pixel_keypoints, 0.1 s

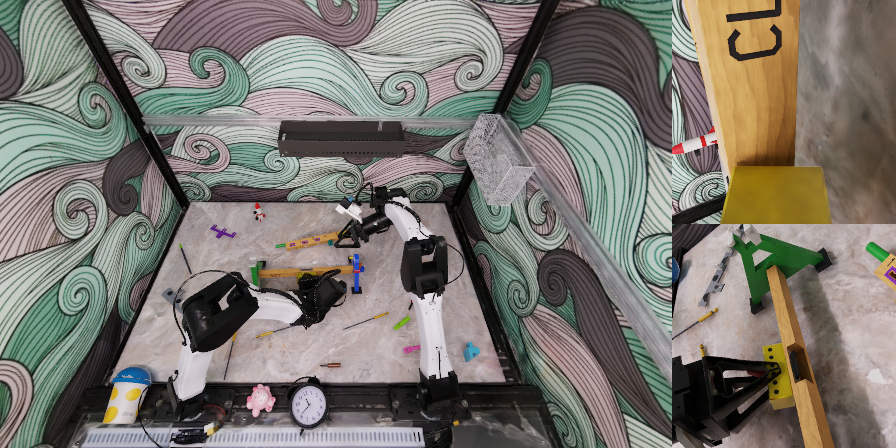R 12 51 926, -87 44 23, 12 -26 96, 86. L -96 183 961, -21 -33 92, 3 94 34, 30. Camera 896, 1 -65 -76

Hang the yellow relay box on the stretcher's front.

R537499500502533495505515505 L478620517472586502472578510
